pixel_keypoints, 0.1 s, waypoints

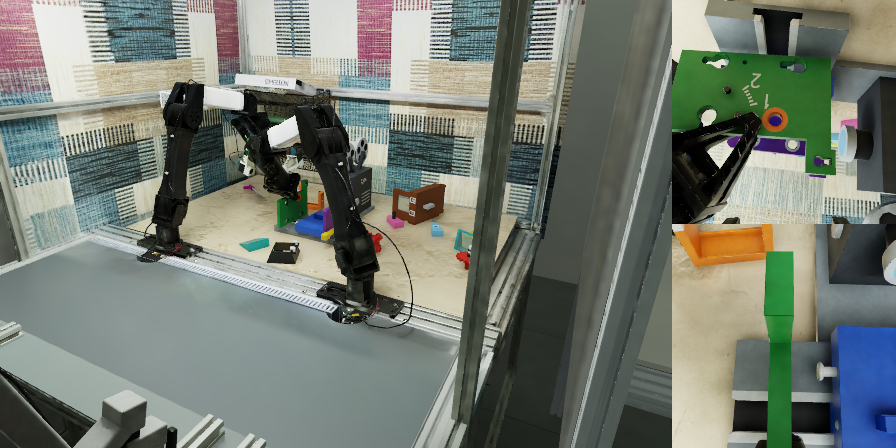R -134 -88 1460, 33 47 82, 87 17 -46, 10. L -199 -184 1511, 59 80 -12, 48 -23 85, 40. Camera 576, 0 -93 -37

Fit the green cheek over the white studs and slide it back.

R442426499456456499461457502 L420382504445423503433425497
